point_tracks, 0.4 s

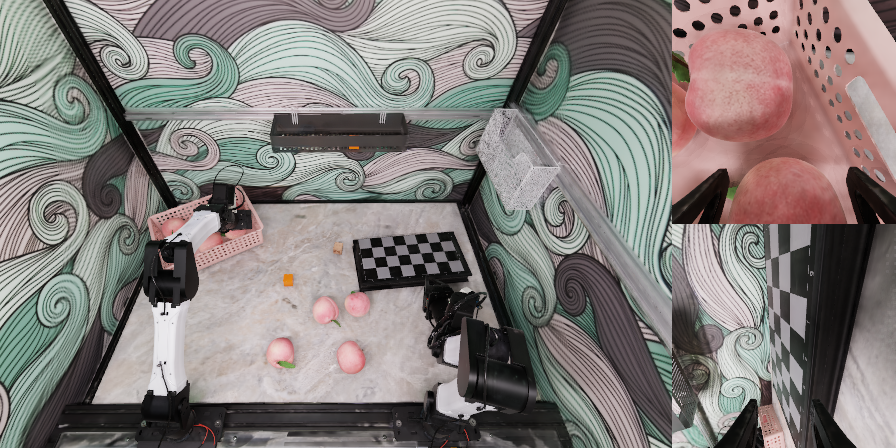R 270 175 924, -9 -51 86, 3 86 51, 37. L -358 -5 1131, -9 9 99, 99 -10 9, 85. Camera 902, 0 -65 -76
0: (444.3, 314.9, 0.821)
1: (429.6, 276.5, 0.910)
2: (427.3, 291.2, 0.939)
10: (227.4, 219.3, 1.012)
11: (250.9, 221.3, 1.136)
12: (220.8, 224.2, 1.126)

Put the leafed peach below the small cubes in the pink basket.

0: (444.3, 315.0, 0.821)
1: (429.6, 276.6, 0.910)
2: (427.3, 291.2, 0.939)
10: (222.1, 219.0, 0.868)
11: (250.1, 220.5, 0.991)
12: (215.4, 223.9, 0.982)
